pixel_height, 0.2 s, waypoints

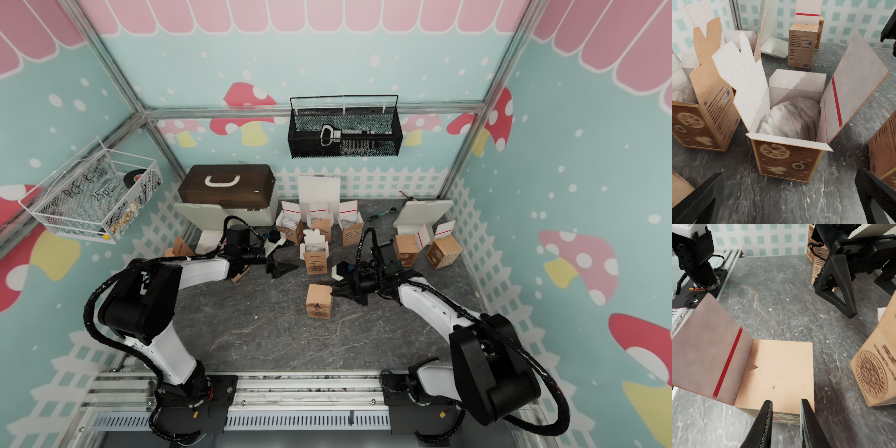R -3 666 290, -89 45 1, 2 3 100, 18. L -151 691 428, 92 33 23, 25 -3 -97, 93. Camera 795, 0 77 63, 100 0 0

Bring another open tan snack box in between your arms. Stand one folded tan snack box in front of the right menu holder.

R339292127506496511541 L294254103502498500501
